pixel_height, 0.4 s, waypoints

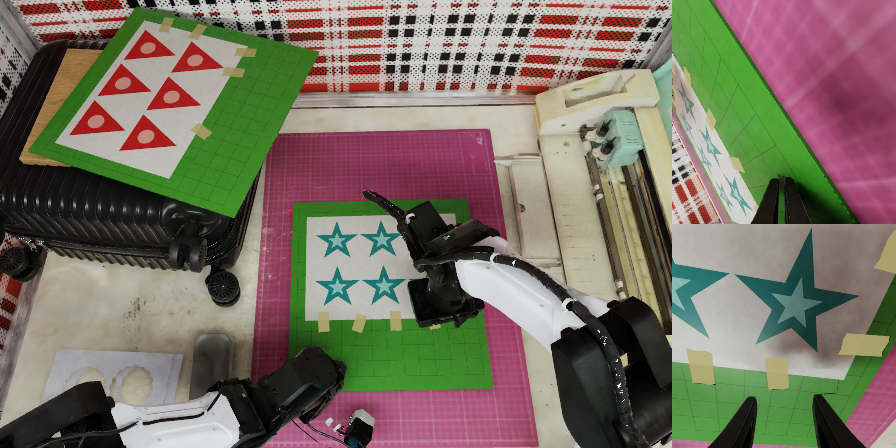R 136 858 279, 3 100 -1, 98 -2 19, 43. L -30 883 197, 48 75 45, -54 66 -52, 3. Camera 902, -3 89 46, 100 4 0

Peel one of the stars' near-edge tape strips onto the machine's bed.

R434313042500497502499 L335372011498499503499
